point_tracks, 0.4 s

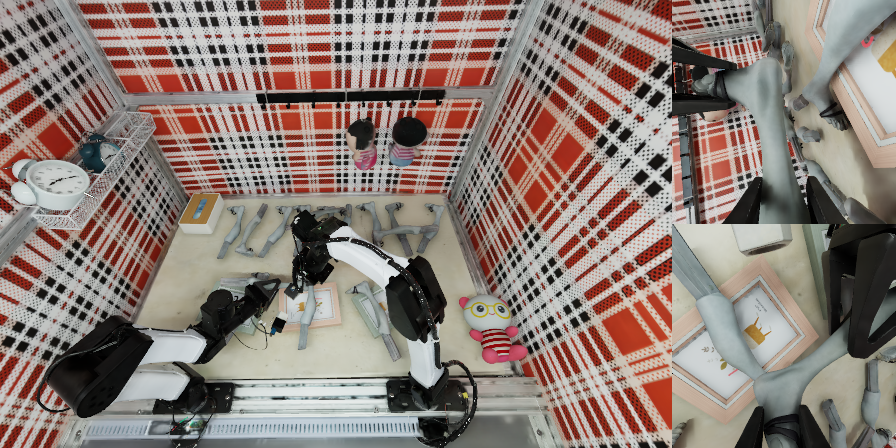R -91 163 830, -36 62 70, -81 -58 9, 26. L -180 184 850, 63 -42 66, -28 67 69, 29. Camera 876, -2 -64 -77
0: (317.9, 257.6, 0.746)
1: (311.4, 284.2, 0.828)
2: (298.8, 274.9, 0.832)
10: (242.1, 310.3, 0.771)
11: (274.8, 289.7, 0.867)
12: (276.9, 281.2, 0.833)

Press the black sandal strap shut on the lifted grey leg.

0: (318.5, 256.7, 0.745)
1: (315.6, 285.6, 0.827)
2: (295.6, 270.3, 0.834)
10: (242.0, 310.3, 0.770)
11: (275.5, 288.1, 0.858)
12: (276.7, 283.3, 0.839)
